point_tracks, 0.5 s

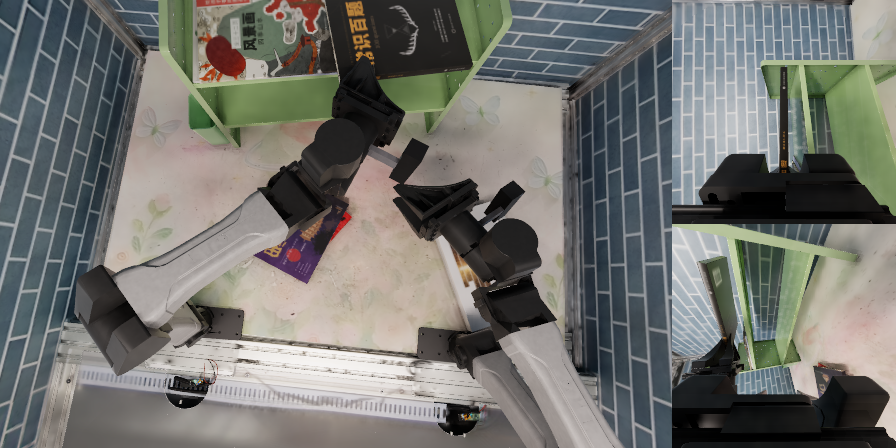R 112 -48 549, -52 -75 40, 15 38 91, 45. L 39 -241 474, 47 -86 20, -6 20 98, 10. Camera 756, 0 -15 -99
0: (444.6, 250.6, 0.501)
1: (400.4, 188.0, 0.519)
2: (398.9, 205.0, 0.578)
10: (324.2, 128.8, 0.450)
11: (360.5, 72.7, 0.489)
12: (363.2, 59.0, 0.460)

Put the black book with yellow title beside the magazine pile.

0: (397.2, 270.0, 0.606)
1: (341.7, 240.2, 0.636)
2: (352.9, 249.8, 0.696)
10: (326.2, 76.5, 0.454)
11: (368.5, 23.5, 0.485)
12: (370.2, 12.5, 0.465)
